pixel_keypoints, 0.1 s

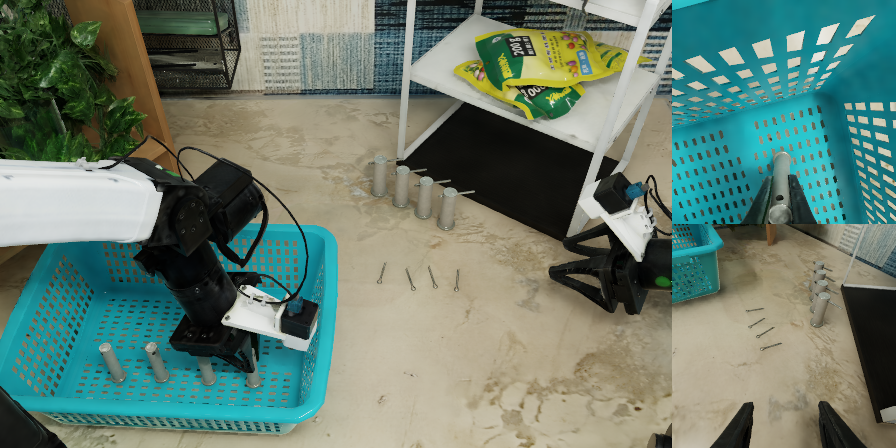R 277 42 810, -76 -3 65, 52 -63 58, 49. L -100 152 767, 32 74 59, -32 67 -67, 13. Camera 713, -2 -69 -72

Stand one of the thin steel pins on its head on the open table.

R839558497719579492739519497 L385525427427650450430628441
